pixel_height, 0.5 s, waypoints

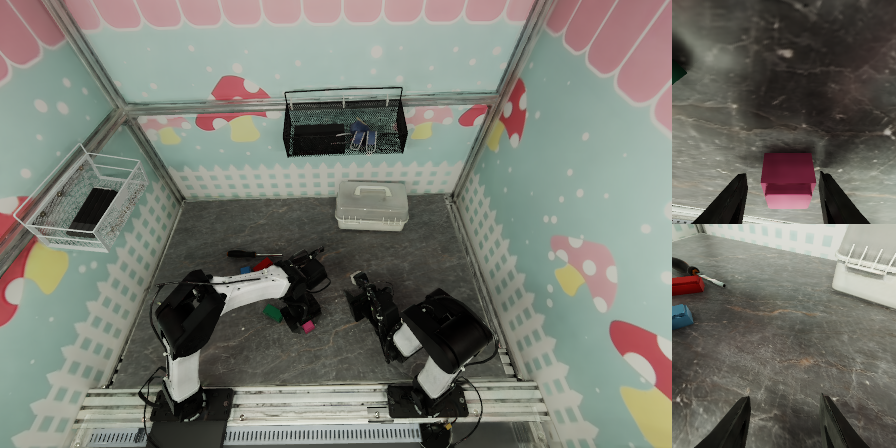R 43 838 399, -47 38 79, 86 0 51, 50. L -101 875 302, 14 97 -19, 84 -1 54, 50. Camera 898, -1 79 62, 100 1 0

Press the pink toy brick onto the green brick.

R353289060500500500501 L308325018500501500501
